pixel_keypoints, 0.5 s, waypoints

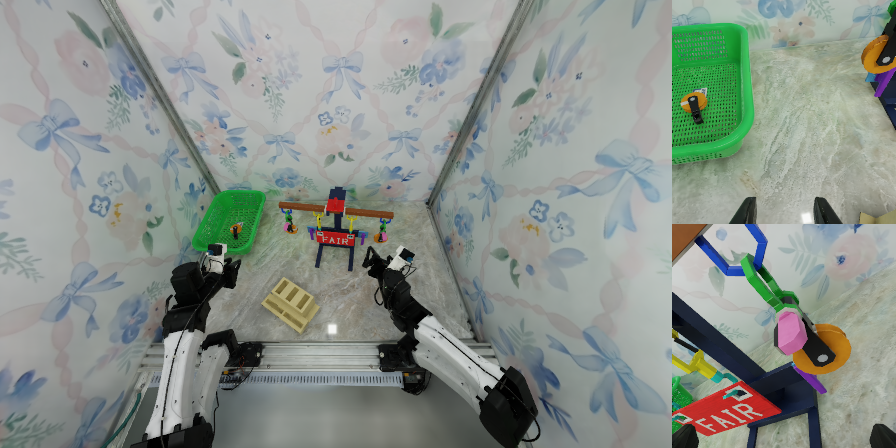R 157 108 782, -6 -66 75, 81 41 43, 91. L -353 131 758, 17 -43 89, 98 15 -11, 33. Camera 898, 0 -63 -78

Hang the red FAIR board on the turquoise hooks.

R588595437554562490588554445 L375592500407559499390555500
